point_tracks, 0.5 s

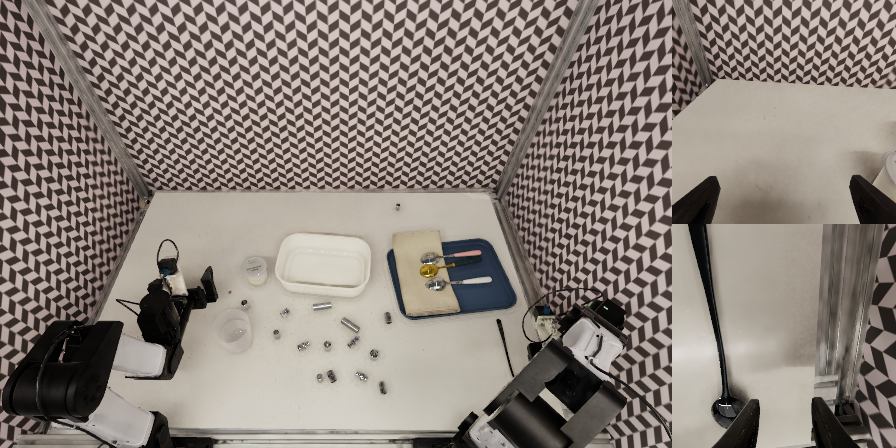R 451 316 802, 11 56 82, 99 -4 -11, 36. L -358 120 909, -6 -62 78, 100 -8 1, 90. Camera 877, -1 -64 -77
0: (566.5, 355.0, 0.704)
1: (531.1, 370.2, 0.805)
2: (558.3, 370.3, 0.799)
10: (176.4, 312.8, 0.815)
11: (212.3, 271.3, 0.910)
12: (167.5, 275.1, 0.909)

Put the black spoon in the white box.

0: (544.0, 336.5, 0.716)
1: (508.7, 357.1, 0.811)
2: (534.6, 358.1, 0.808)
